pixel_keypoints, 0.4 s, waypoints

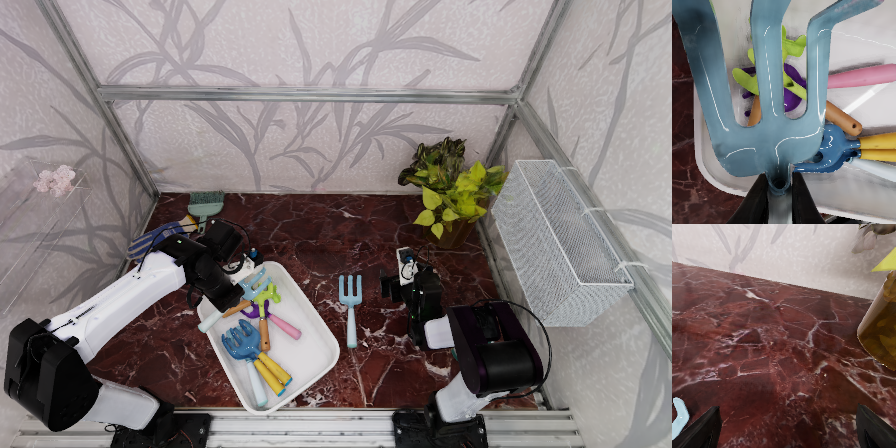R 176 125 945, -16 -48 86, 97 -22 6, 94. L -248 180 816, 9 52 85, 72 56 -41, 17. Camera 884, 1 -64 -77

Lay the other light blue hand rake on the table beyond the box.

R579610500 L369515614394556597388553586
